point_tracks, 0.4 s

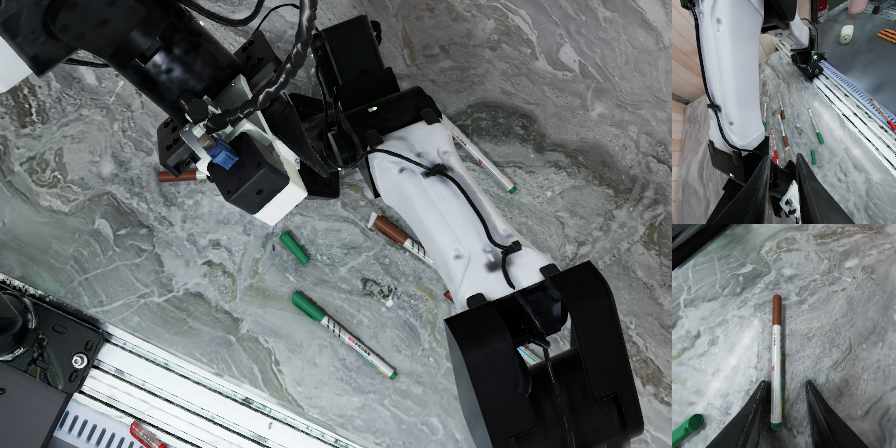R -82 -68 749, -69 11 71, -3 -99 12, 40. L -27 -35 495, 62 57 53, -74 65 17, 26. Camera 746, 0 -14 -99
0: (337.5, 140.1, 0.664)
1: (262.4, 188.9, 0.746)
2: (261.3, 135.2, 0.753)
10: (175.0, 60.9, 0.431)
11: (276.1, 196.9, 0.499)
12: (322.1, 155.0, 0.491)

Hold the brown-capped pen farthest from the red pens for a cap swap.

0: (332.0, 146.2, 0.667)
1: (257.5, 198.2, 0.747)
2: (255.5, 144.4, 0.756)
10: (174.9, 61.0, 0.431)
11: (275.3, 197.6, 0.499)
12: (322.6, 154.7, 0.491)
